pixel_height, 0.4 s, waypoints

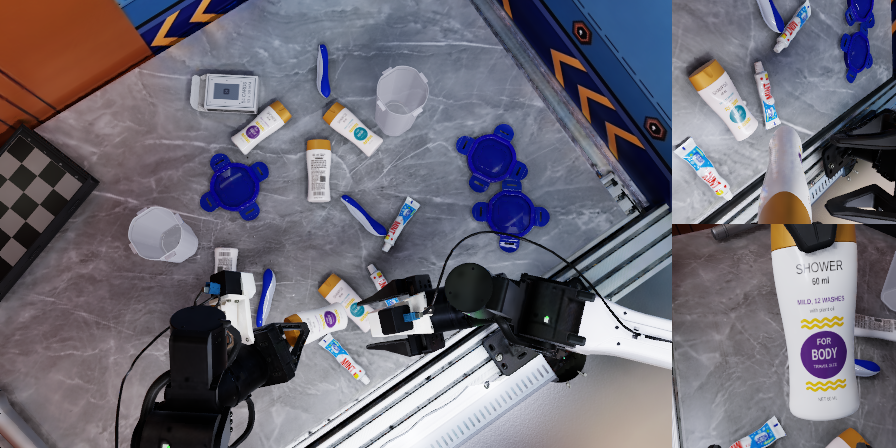R 52 840 -20, -87 45 -19, -20 2 98, 55. L -53 796 -32, 56 74 37, 73 -65 21, 21. Camera 1023, 0 99 14, 100 0 0

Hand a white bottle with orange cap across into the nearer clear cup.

R372315150493535467501 L257342251495499513479
